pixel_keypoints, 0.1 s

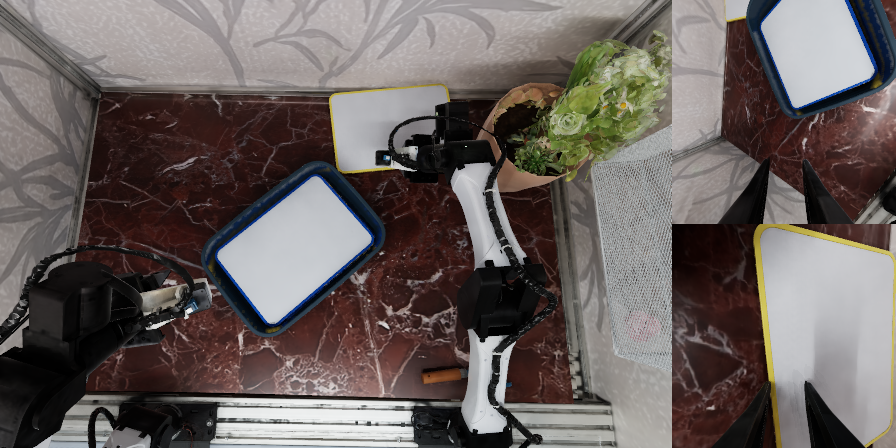R 161 -150 856, -36 -13 92, 1 -99 -14, 35. L -269 96 573, 14 -28 95, 22 94 24, 29. Camera 828, 0 -20 -98

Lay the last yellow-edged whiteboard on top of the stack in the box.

R591402530561418525562389526 L276653500335610499325571501
